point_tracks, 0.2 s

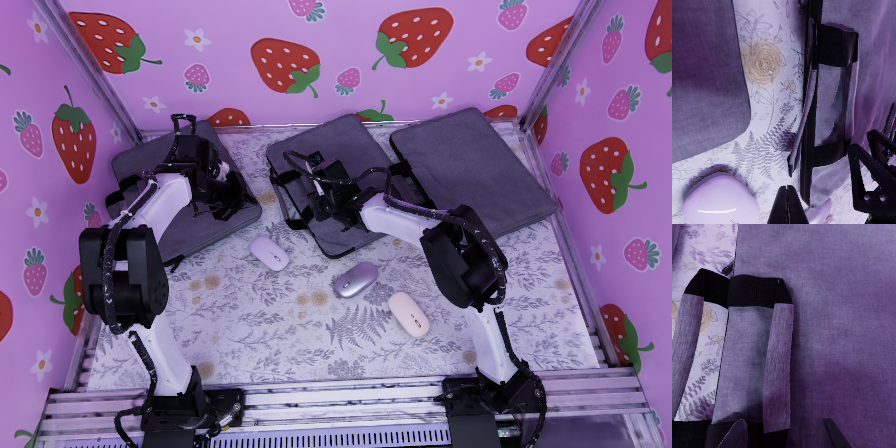R -37 -67 1001, -35 -17 92, 87 -43 25, 44. L -199 -53 960, 54 12 83, 69 -62 -36, 0. Camera 910, -2 -49 -87
0: (338.3, 202.6, 0.890)
1: (309.8, 202.3, 0.993)
2: (332.5, 191.6, 1.009)
10: (212.1, 192.4, 0.860)
11: (254.8, 199.1, 0.956)
12: (249.6, 204.5, 0.963)

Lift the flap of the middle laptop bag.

0: (336.7, 204.2, 0.897)
1: (308.2, 202.0, 0.999)
2: (331.2, 190.9, 1.014)
10: (211.2, 191.5, 0.842)
11: (255.5, 194.1, 0.937)
12: (251.1, 200.4, 0.945)
